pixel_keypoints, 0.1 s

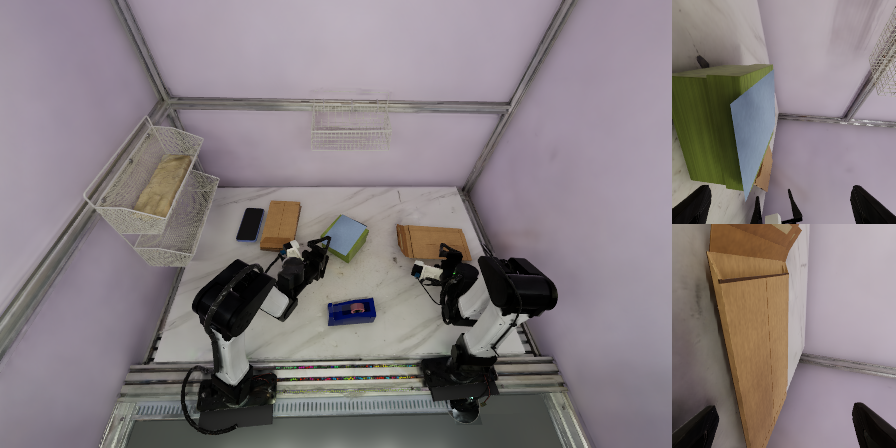R 361 114 951, 2 -55 83, 3 -83 -56, 92. L -32 82 895, 53 -56 63, 10 -70 -71, 92. Camera 875, 3 -61 -79

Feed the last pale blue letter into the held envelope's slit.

R615587499600568502609528495 L468575500492519496489554504
